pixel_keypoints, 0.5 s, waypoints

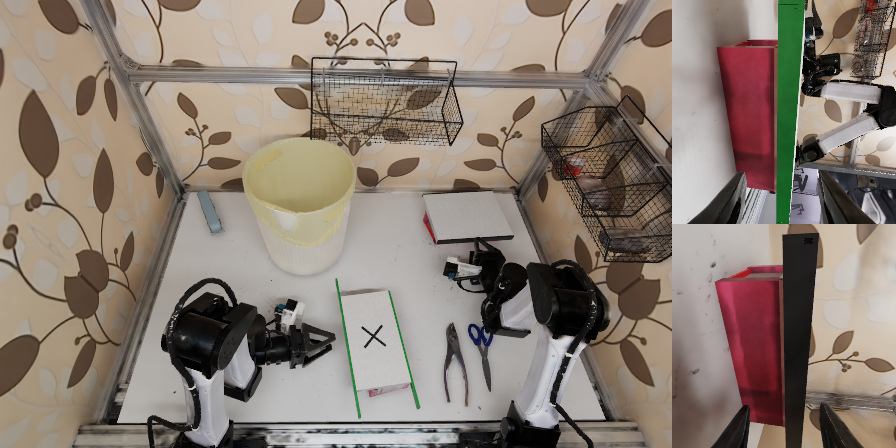R 390 67 1031, -8 -68 73, 3 -73 -68, 48. L -19 273 851, 97 -5 24, 16 -64 -75, 51. Camera 921, 2 -61 -79

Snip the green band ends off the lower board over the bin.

R655600421639579444656547456 L440687500
